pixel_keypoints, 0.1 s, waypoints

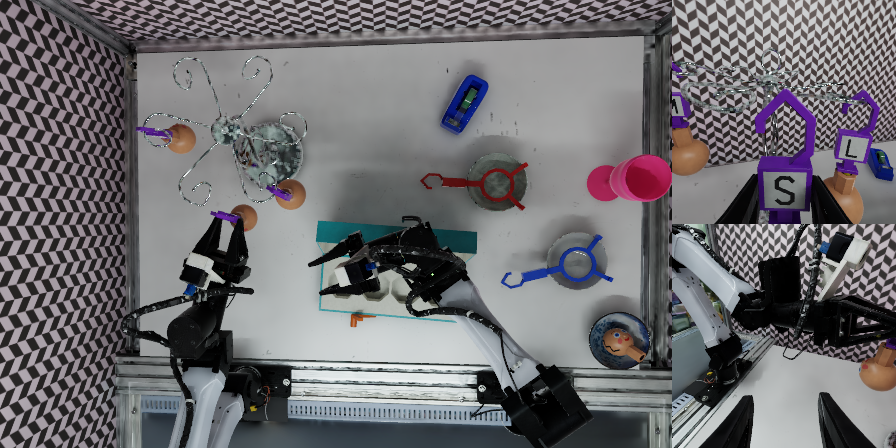R -25 90 825, -93 35 10, -35 -94 -3, 45. L -182 -3 819, 26 -95 -17, 95 28 -12, 31. Camera 1071, -10 2 -99

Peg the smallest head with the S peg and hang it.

R551543500491603500480554500 L377586480396488475384484470
